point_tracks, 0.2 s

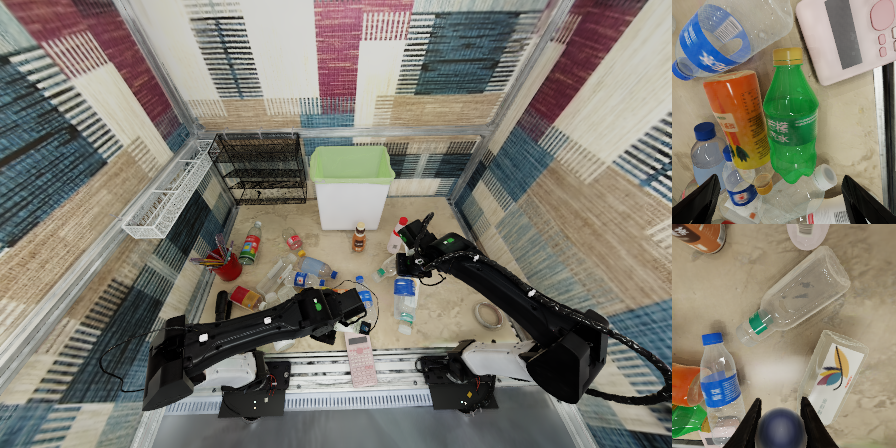R 224 154 694, -9 39 92, 99 11 5, 28. L -15 279 640, 8 36 93, -28 90 -32, 87. Camera 795, -1 -62 -78
0: (419.8, 262.1, 0.584)
1: (396.1, 269.5, 0.693)
2: (410.3, 271.0, 0.695)
10: (326.1, 317.2, 0.528)
11: (326.0, 333.7, 0.622)
12: (335.9, 297.3, 0.657)

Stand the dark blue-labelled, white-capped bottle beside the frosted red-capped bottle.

0: (428.5, 255.6, 0.582)
1: (407.6, 256.2, 0.699)
2: (413.4, 256.6, 0.701)
10: (326.1, 317.2, 0.528)
11: (325.9, 333.7, 0.622)
12: (335.9, 297.2, 0.657)
